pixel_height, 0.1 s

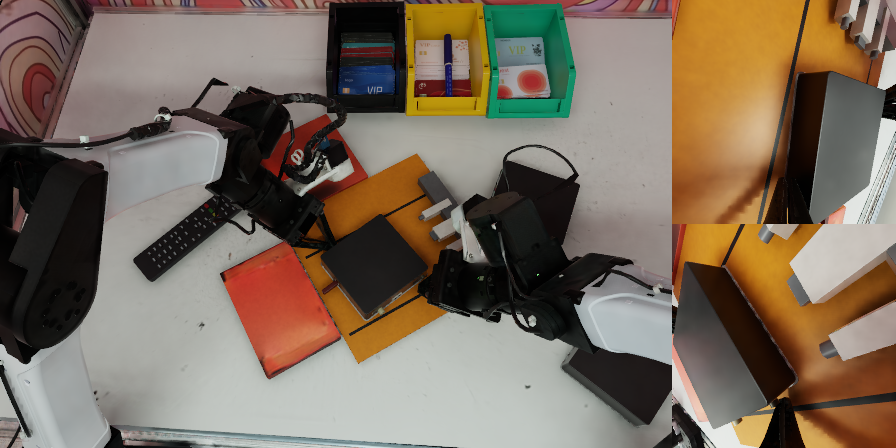R 85 674 218, -56 79 26, 80 60 -10, 0. L -47 669 283, 60 77 -22, 56 -60 -57, 0. Camera 696, -5 91 42, 100 5 0

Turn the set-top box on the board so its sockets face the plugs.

R425271029502499502500 L323265025498501501500
